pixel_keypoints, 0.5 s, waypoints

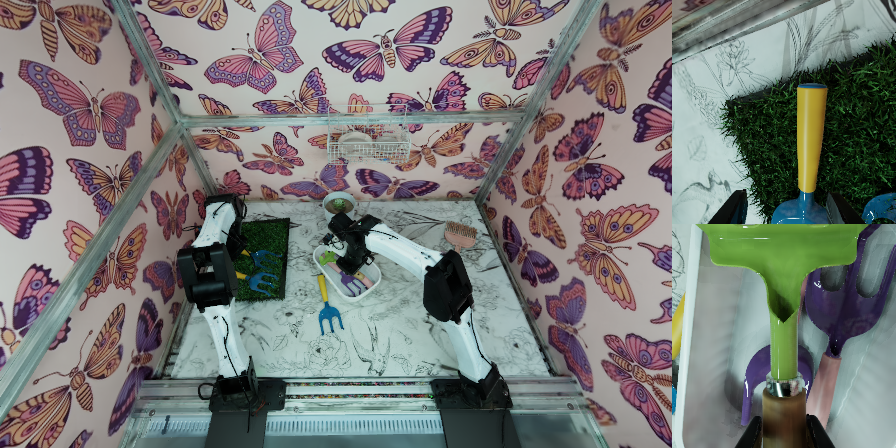R 46 149 922, -10 55 83, 63 -61 48, 22. L -354 127 920, -27 75 60, 28 -54 79, 43. Camera 905, -1 -63 -77

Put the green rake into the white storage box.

R522549522512569533517565519 L395518500398549496389566504
